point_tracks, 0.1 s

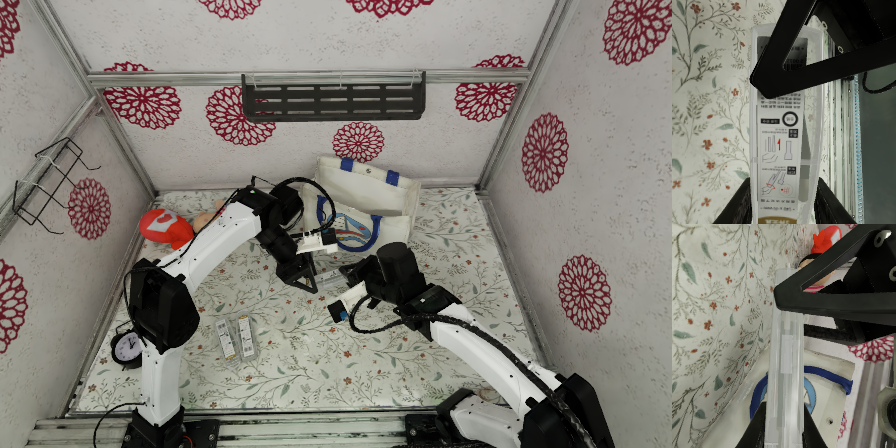R 23 114 799, -64 -10 76, -35 -84 -41, 19. L -55 133 804, 56 74 38, 6 42 -91, 40. Camera 892, -1 -63 -77
0: (385.7, 286.5, 0.708)
1: (349.0, 280.8, 0.807)
2: (343.2, 267.1, 0.791)
10: (279.6, 244.3, 0.759)
11: (312.0, 289.8, 0.777)
12: (312.0, 274.8, 0.831)

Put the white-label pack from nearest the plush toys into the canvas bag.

0: (385.1, 285.7, 0.711)
1: (348.8, 278.6, 0.810)
2: (344.0, 267.8, 0.797)
10: (279.6, 244.2, 0.759)
11: (311.9, 284.4, 0.795)
12: (311.9, 279.5, 0.813)
